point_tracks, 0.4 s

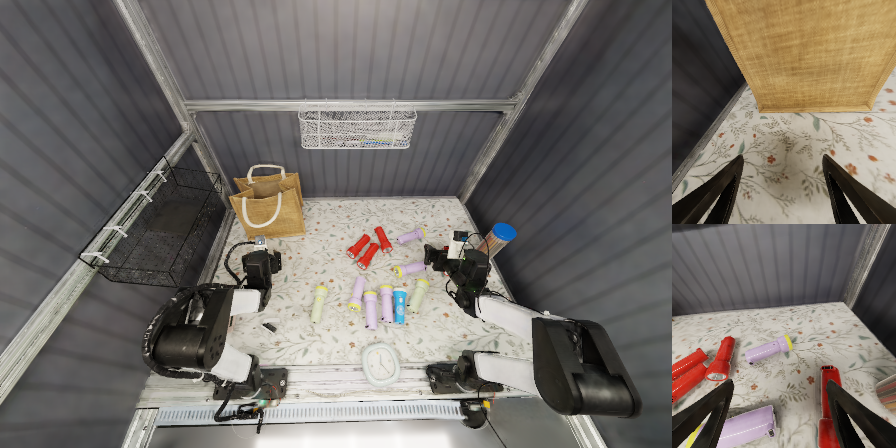R 369 85 787, -4 -50 87, 100 6 8, 91. L -275 113 830, -28 -40 87, 96 -7 28, 79. Camera 796, 0 -63 -78
0: (457.1, 270.9, 0.683)
1: (424.7, 247.2, 0.783)
2: (454.7, 248.7, 0.791)
10: (262.5, 272.9, 0.725)
11: (276.3, 252.6, 0.844)
12: (248.7, 255.5, 0.816)

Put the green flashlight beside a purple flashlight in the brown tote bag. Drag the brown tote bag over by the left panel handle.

0: (449.7, 263.0, 0.651)
1: (410.0, 251.1, 0.752)
2: (437.7, 251.8, 0.780)
10: (260.0, 268.6, 0.665)
11: (273.3, 253.9, 0.787)
12: (251.2, 250.3, 0.764)
